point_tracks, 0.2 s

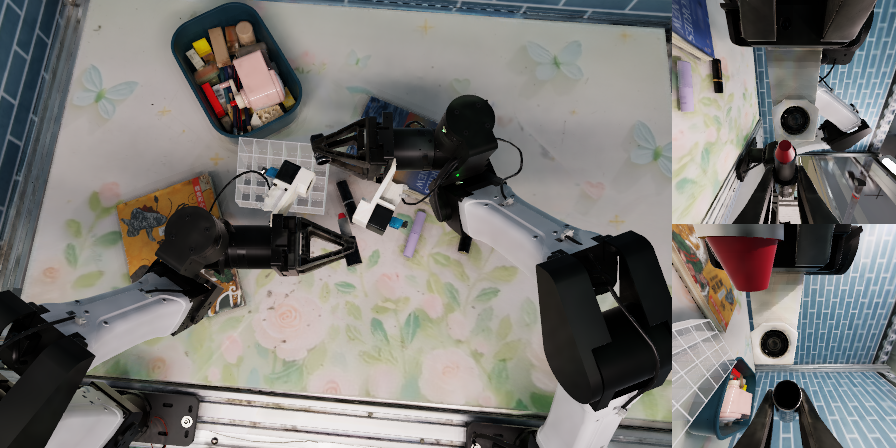R -18 -100 608, -100 0 -1, 1 -22 -98, 20. L 11 30 587, 100 0 0, 1 -24 -97, 20. Camera 750, 0 -23 -97
0: (412.2, 149.5, 0.609)
1: (323.1, 154.8, 0.627)
2: (322.5, 143.5, 0.588)
10: (251.9, 247.3, 0.586)
11: (345.2, 244.4, 0.567)
12: (344.4, 250.2, 0.606)

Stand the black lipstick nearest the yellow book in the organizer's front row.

0: (413.6, 147.8, 0.610)
1: (324.6, 151.7, 0.627)
2: (324.0, 141.7, 0.593)
10: (250.9, 248.5, 0.583)
11: (344.5, 246.8, 0.565)
12: (344.2, 251.4, 0.599)
